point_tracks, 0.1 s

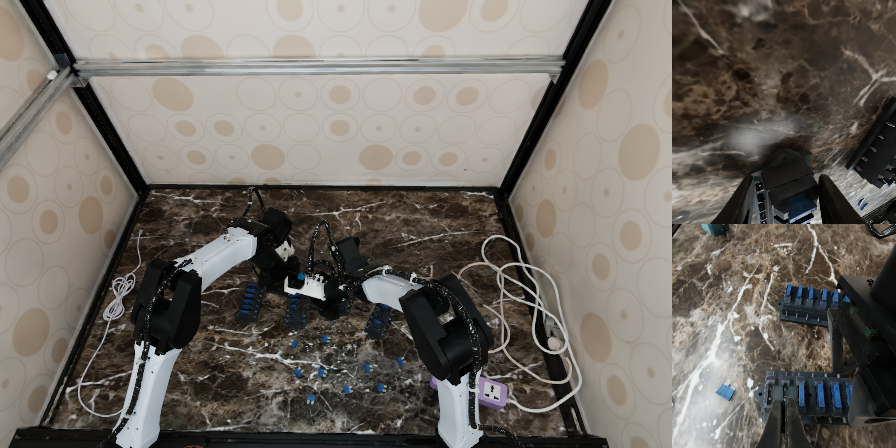R -82 196 940, -78 41 48, -3 -79 62, 4. L -108 169 1013, 40 64 66, 92 -27 -29, 45. Camera 929, -1 -62 -79
0: (340.9, 289.6, 0.883)
1: (301.5, 310.7, 0.933)
2: (301.7, 301.5, 0.948)
10: (270.3, 263.0, 0.933)
11: (305.3, 286.9, 1.003)
12: (282.8, 292.5, 1.022)

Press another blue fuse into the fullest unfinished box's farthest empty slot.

0: (336.1, 288.2, 0.882)
1: (296.9, 308.0, 0.934)
2: (297.2, 300.3, 0.947)
10: (272.0, 262.8, 0.936)
11: (304.4, 287.8, 1.006)
12: (285.5, 292.0, 1.023)
